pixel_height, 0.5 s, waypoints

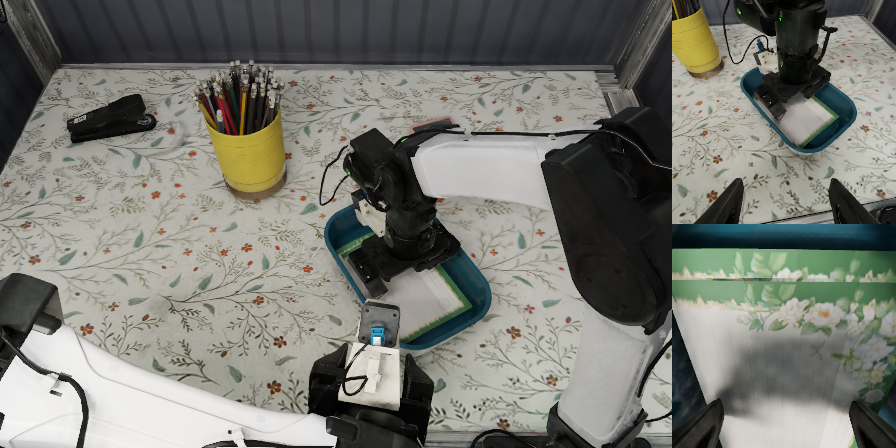R 83 669 377, 1 100 -1, 86 0 50, 89. L 32 522 196, 15 50 85, 98 0 -18, 59. Camera 704, -1 82 58, 100 2 0

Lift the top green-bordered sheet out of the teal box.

R388260032508500505500 L376361182500500500499
